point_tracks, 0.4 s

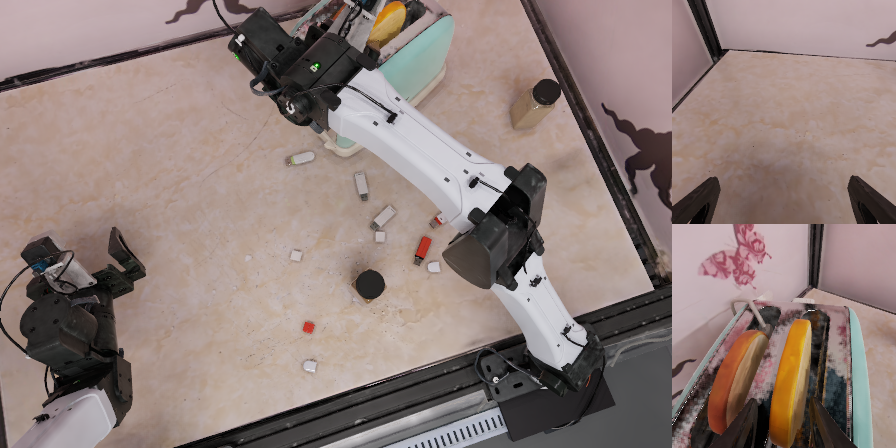R 36 -264 621, 43 -66 62, 83 56 0, 39. L -388 39 670, -38 -73 57, 91 -40 10, 92. Camera 750, 1 -22 -97
0: (323.7, 77.9, 0.547)
1: (344.2, 29.4, 0.621)
2: (378.4, 52.3, 0.621)
10: (91.6, 314.1, 0.602)
11: (121.5, 234.4, 0.676)
12: (52.1, 263.4, 0.665)

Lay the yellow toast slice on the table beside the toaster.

0: (328.4, 74.9, 0.544)
1: (349.4, 31.2, 0.622)
2: (377.5, 50.0, 0.622)
